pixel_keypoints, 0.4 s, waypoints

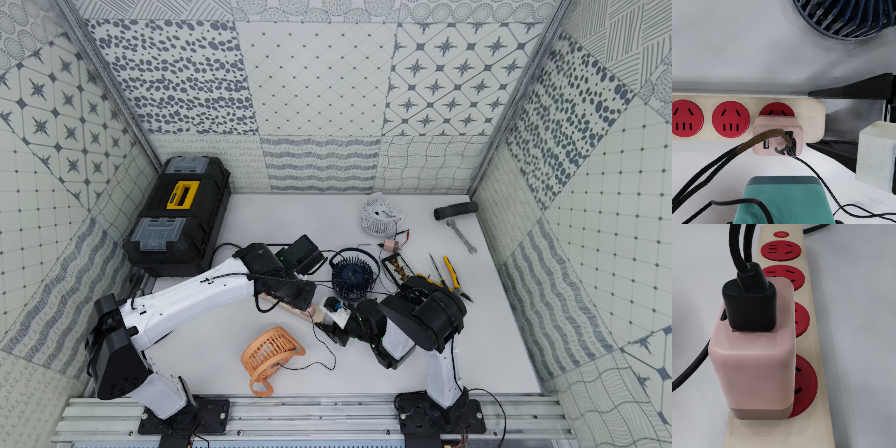R -38 269 888, -83 -8 55, 44 -70 57, 46. L -88 182 772, 15 42 90, 91 29 -29, 40. Camera 884, 0 -62 -78

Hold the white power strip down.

R532658496490657496499630491 L451595511469614517462610501
